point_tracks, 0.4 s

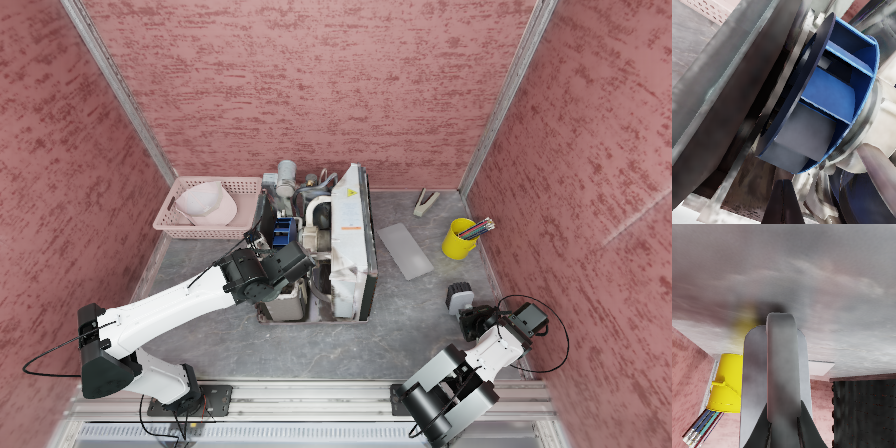R 358 243 832, -8 -9 99, -96 28 -5, 16. L -144 112 755, -6 -4 100, 87 -49 4, 0. Camera 885, 0 -62 -79
0: (490.5, 330.8, 0.713)
1: (471.1, 309.6, 0.833)
2: (458.9, 313.4, 0.831)
10: (271.7, 279.2, 0.635)
11: (282.4, 266.5, 0.755)
12: (275.4, 270.4, 0.754)

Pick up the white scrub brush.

0: (492.9, 328.4, 0.701)
1: (470.3, 308.3, 0.821)
2: (463.5, 310.6, 0.820)
10: (271.7, 279.2, 0.635)
11: (282.3, 266.5, 0.755)
12: (275.3, 270.4, 0.754)
